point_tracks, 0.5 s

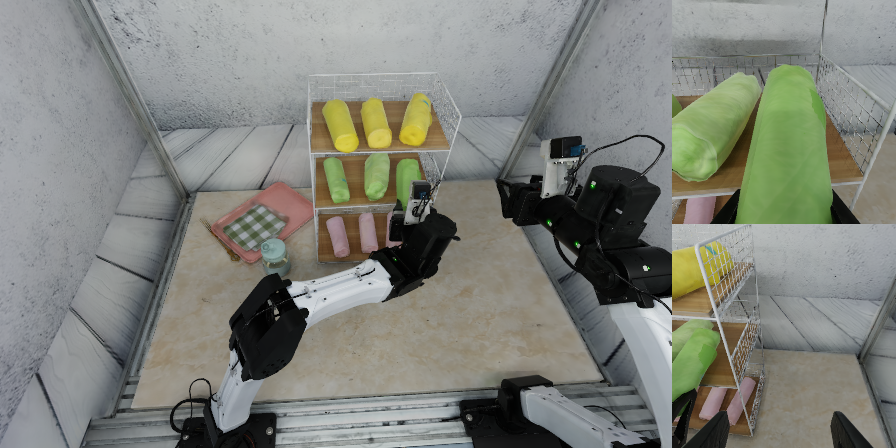R 340 -76 602, -12 -55 82, 99 -10 8, 63. L 168 -45 745, 3 -69 73, 100 1 -3, 42. Camera 830, 0 -64 -76
0: (564.2, 218.2, 0.503)
1: (497.8, 185.3, 0.599)
2: (540.3, 181.4, 0.605)
10: (417.0, 242.3, 0.658)
11: (422.8, 204.4, 0.744)
12: (395.4, 204.2, 0.746)

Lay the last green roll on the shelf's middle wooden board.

0: (564.3, 218.3, 0.503)
1: (498.0, 185.4, 0.599)
2: (540.2, 181.5, 0.605)
10: (415.9, 226.6, 0.694)
11: (412.8, 193.0, 0.783)
12: (404.5, 192.8, 0.783)
